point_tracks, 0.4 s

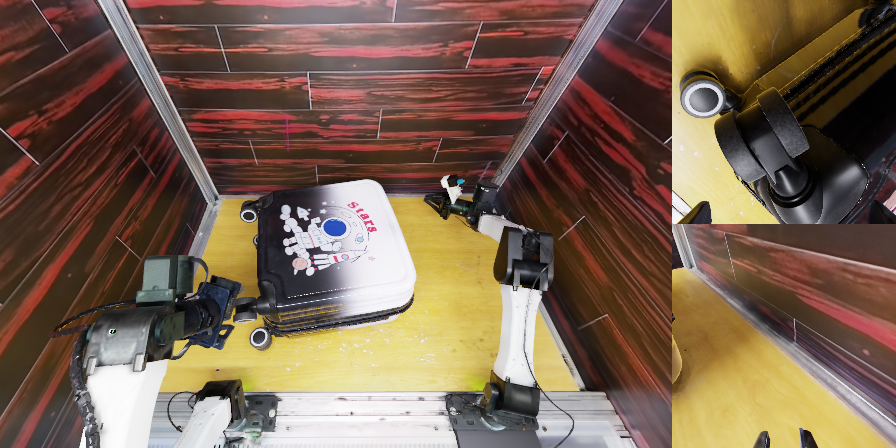R 335 -92 957, -79 -32 52, 60 -59 55, 17. L -219 179 564, 19 18 97, 24 -96 13, 82. Camera 797, -1 -63 -78
0: (462.9, 208.2, 0.894)
1: (426.3, 201.5, 0.947)
2: (430.4, 196.1, 0.967)
10: (194.1, 316.6, 0.448)
11: (240.6, 283.7, 0.571)
12: (226.9, 331.7, 0.558)

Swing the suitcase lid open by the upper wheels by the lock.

0: (472.4, 204.0, 0.853)
1: (433.9, 196.2, 0.905)
2: (438.1, 190.6, 0.924)
10: (211.8, 314.6, 0.493)
11: (239.4, 286.7, 0.621)
12: (242.7, 332.7, 0.596)
